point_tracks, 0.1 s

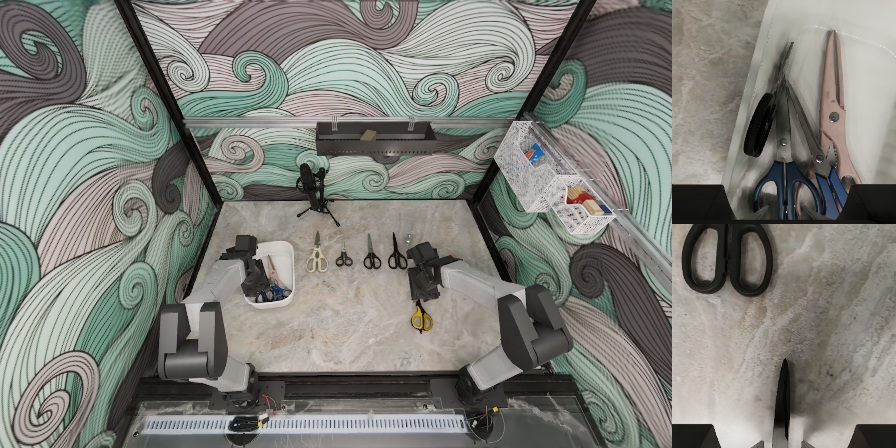R 280 255 910, 3 39 92, 100 -4 -2, 31. L -245 229 896, -4 37 93, 92 -34 18, 28. Camera 878, 0 -65 -76
0: (429.8, 294.7, 0.800)
1: (411.9, 300.4, 0.911)
2: (427.2, 299.8, 0.910)
10: (253.2, 287.8, 0.785)
11: (269.0, 290.5, 0.901)
12: (254.8, 296.1, 0.892)

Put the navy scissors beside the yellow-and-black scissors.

0: (431.6, 286.6, 0.776)
1: (411.3, 290.7, 0.889)
2: (427.0, 290.5, 0.890)
10: (253.5, 291.1, 0.793)
11: (269.3, 294.5, 0.907)
12: (255.3, 300.3, 0.898)
